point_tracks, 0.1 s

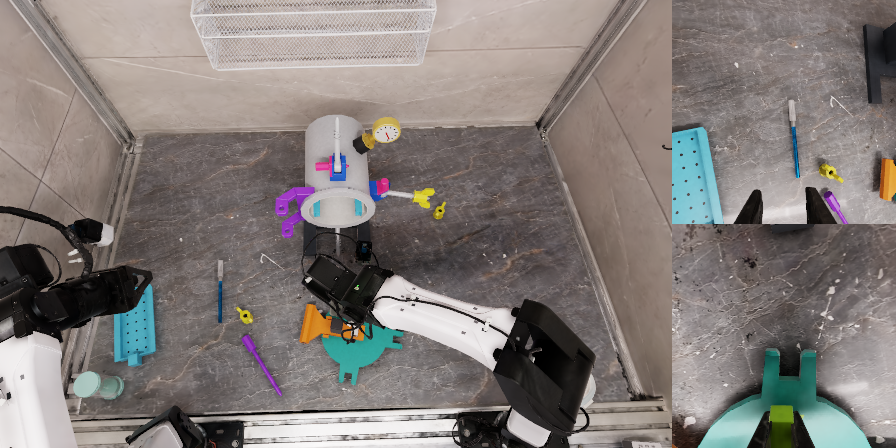R 45 161 806, 3 17 98, 99 13 -5, 12. L -343 96 661, 23 -13 96, 95 -17 -25, 24. Camera 838, 0 -45 -89
0: (358.6, 302.0, 0.688)
1: (349.5, 299.4, 0.807)
2: (364.8, 301.5, 0.805)
10: (76.8, 302.7, 0.546)
11: (148.6, 277.9, 0.656)
12: (127.7, 281.3, 0.667)

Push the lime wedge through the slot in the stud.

0: (359.5, 304.0, 0.689)
1: (353.3, 302.7, 0.807)
2: (362.7, 304.0, 0.806)
10: (76.7, 302.5, 0.546)
11: (148.6, 277.9, 0.656)
12: (127.7, 281.2, 0.667)
